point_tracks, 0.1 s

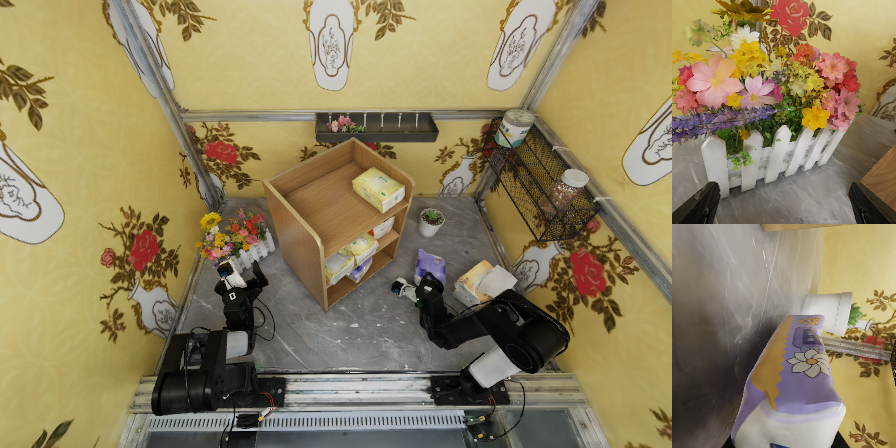R 309 188 939, 24 -46 85, 9 -86 -49, 36. L -299 145 887, -27 -64 72, 93 -36 3, 89. Camera 902, -1 -63 -77
0: (429.6, 305.2, 0.837)
1: (425.7, 286.1, 0.953)
2: (429.9, 273.4, 0.925)
10: (242.8, 301.4, 0.800)
11: (258.0, 263.5, 0.888)
12: (225.8, 275.9, 0.886)

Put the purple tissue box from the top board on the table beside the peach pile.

0: (430.9, 308.9, 0.844)
1: (428.7, 286.2, 0.952)
2: (430.2, 281.6, 0.942)
